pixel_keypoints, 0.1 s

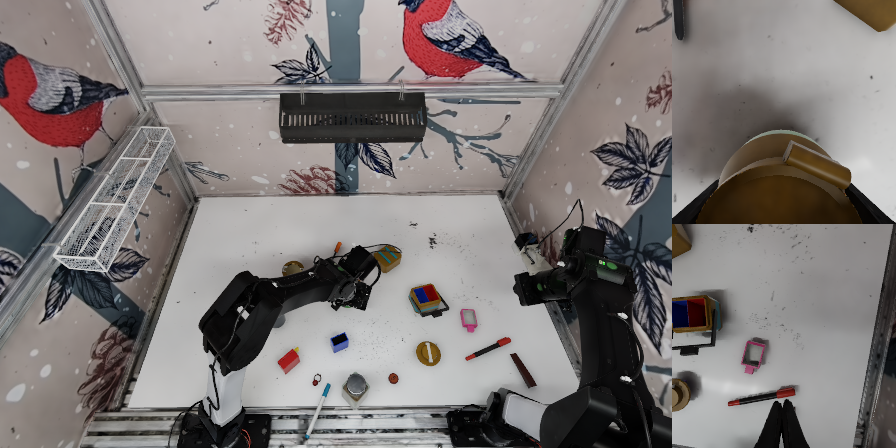R 426 152 770, -7 27 96, 99 -14 11, 0. L 33 198 936, 11 31 95, 95 25 -19, 78. Camera 883, -1 -64 -77

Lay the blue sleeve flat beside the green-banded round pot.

R718590500678598500686596500 L504588507528615489503587510
